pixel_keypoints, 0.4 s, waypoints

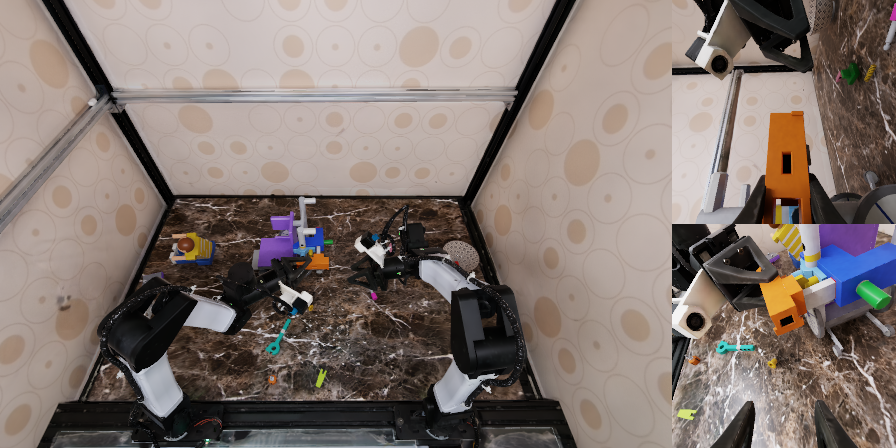R 50 135 854, -90 20 39, 23 -54 81, 44. L -79 109 853, 84 -39 38, -5 64 77, 27. Camera 888, 1 -64 -77

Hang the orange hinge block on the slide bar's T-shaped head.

R561564500517584505520563497 L431600517470576514470564524
